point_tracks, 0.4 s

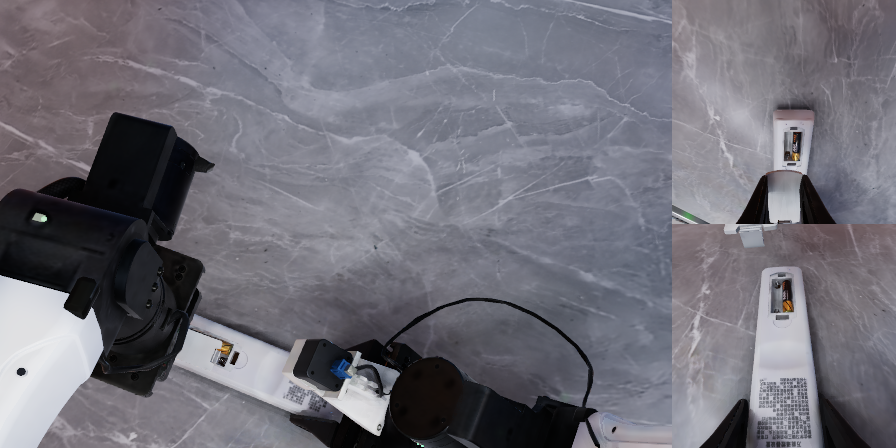R -14 148 743, -76 -7 65, 37 -87 33, 48. L -142 88 678, -1 29 96, 35 -90 28, 24. Camera 768, 0 -32 -95
0: (433.3, 423.8, 0.665)
1: (304.7, 429.5, 0.732)
2: (334.2, 357.0, 0.755)
10: (123.8, 303.5, 0.563)
11: (169.0, 308.1, 0.684)
12: (146.6, 359.2, 0.672)

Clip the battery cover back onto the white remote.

0: (433.3, 423.8, 0.665)
1: (314.4, 405.7, 0.739)
2: (324.8, 380.0, 0.747)
10: (138.2, 290.0, 0.581)
11: (171.2, 300.2, 0.701)
12: (153.2, 343.0, 0.690)
